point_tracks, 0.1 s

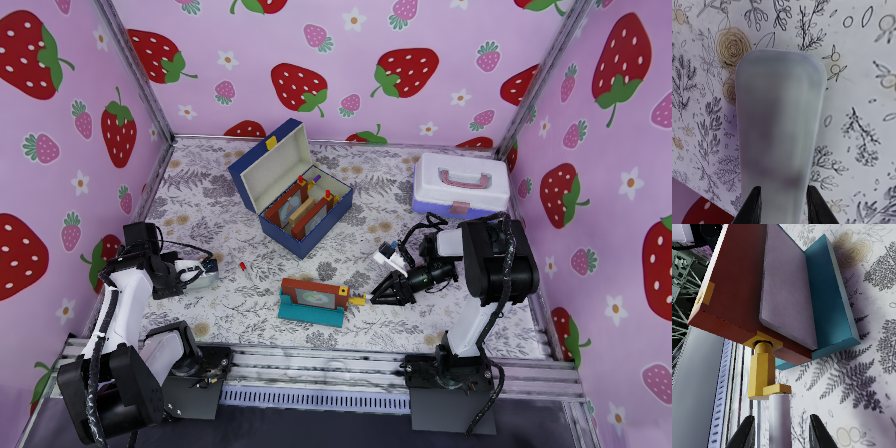R 98 179 893, -89 42 18, 11 -19 98, 33. L -391 134 911, -5 21 98, 22 96 -19, 27. Camera 911, 1 -56 -83
0: (421.8, 277.8, 0.871)
1: (376.0, 301.3, 0.867)
2: (376.0, 293.0, 0.919)
10: (158.8, 274.2, 0.793)
11: (180.6, 287.2, 0.906)
12: (178.0, 268.5, 0.915)

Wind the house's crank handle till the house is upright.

0: (421.8, 277.9, 0.871)
1: (376.1, 301.3, 0.867)
2: (376.0, 293.1, 0.918)
10: (159.0, 262.8, 0.784)
11: (181.4, 280.4, 0.893)
12: (174.8, 262.8, 0.904)
